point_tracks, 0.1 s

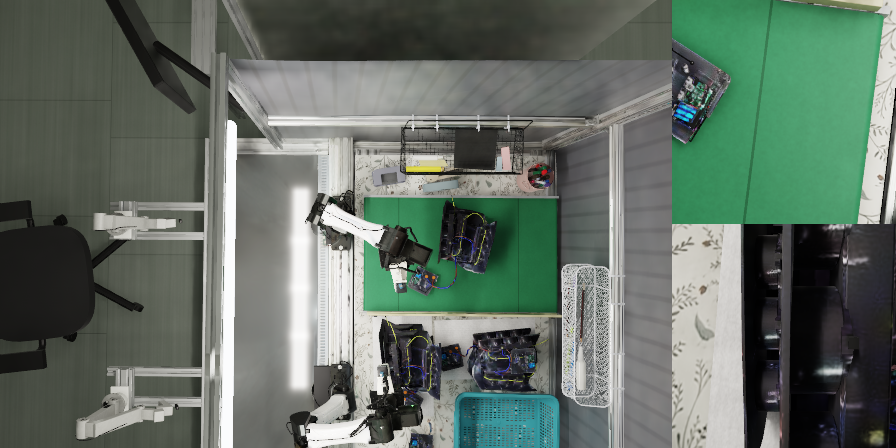R 170 513 1757, 13 -36 92, 98 -12 -19, 3. L 188 135 1718, 6 44 89, -99 11 1, 24. Camera 1993, -2 -3 -100
0: (386.7, 406.9, 1.646)
1: (384.9, 382.2, 1.759)
2: (391.9, 381.8, 1.755)
10: (396.8, 251.4, 1.611)
11: (388.3, 267.2, 1.718)
12: (401.9, 265.7, 1.718)

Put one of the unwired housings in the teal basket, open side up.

0: (387.2, 407.3, 1.644)
1: (386.0, 382.5, 1.757)
2: (392.2, 382.1, 1.753)
